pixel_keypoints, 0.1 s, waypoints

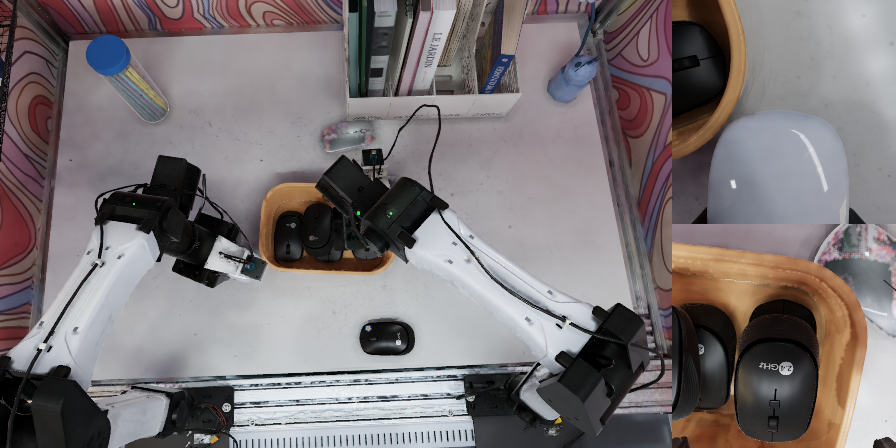R 62 6 734, -1 4 100, 100 -7 2, 84. L -183 61 763, 32 30 90, -36 91 -18, 56. Camera 834, 0 -22 -97

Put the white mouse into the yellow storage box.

R562503468516508473582492475 L341532449387571462392539454
